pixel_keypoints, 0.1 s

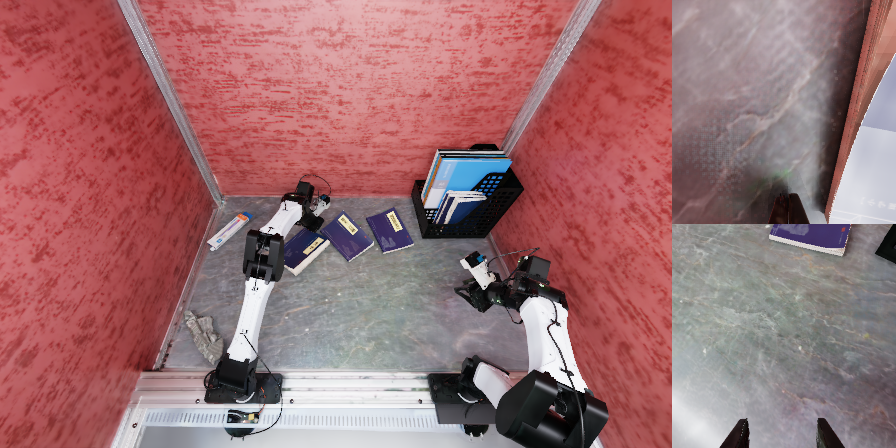R 369 184 790, -40 4 91, 82 -43 38, 33. L -79 11 1108, 27 33 91, 77 50 -41, 0. Camera 883, 1 -63 -78

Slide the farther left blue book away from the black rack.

R665606500619602498632586502 L467494499480512499476508499
